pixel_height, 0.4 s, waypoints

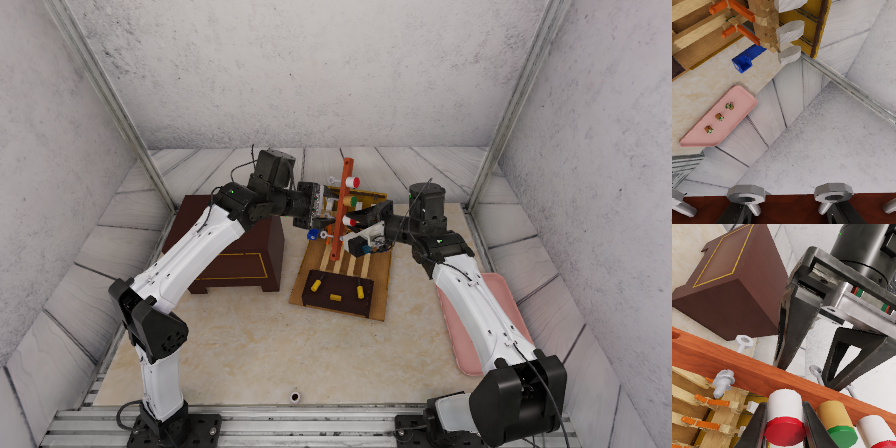R 34 533 489, -82 30 49, -11 -92 38, 24. L -8 529 524, 77 51 37, 14 -71 69, 49. Camera 881, -1 74 67, 100 1 0

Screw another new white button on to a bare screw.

R351222344466510519495 L334209351500500500495
